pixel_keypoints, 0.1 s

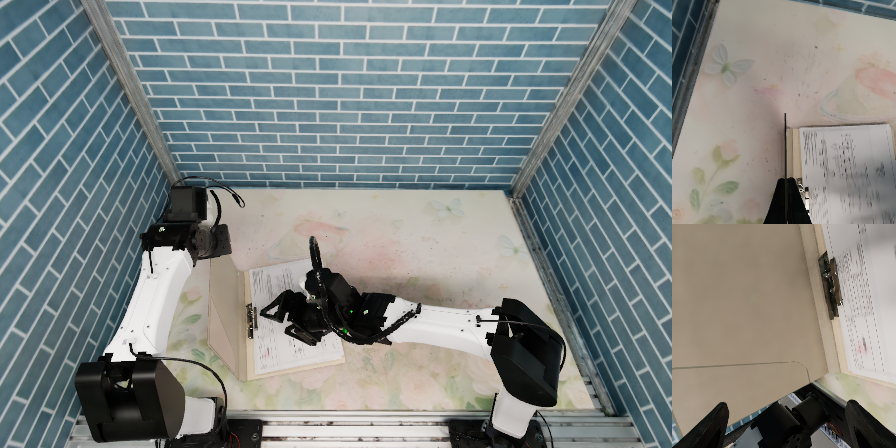R -125 210 775, -83 23 50, 52 62 58, 79. L -280 44 833, -7 7 100, 98 -17 8, 3. Camera 896, 1 -63 -78

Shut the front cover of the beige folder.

R485629475422615462450651476 L371526506387529504380531504
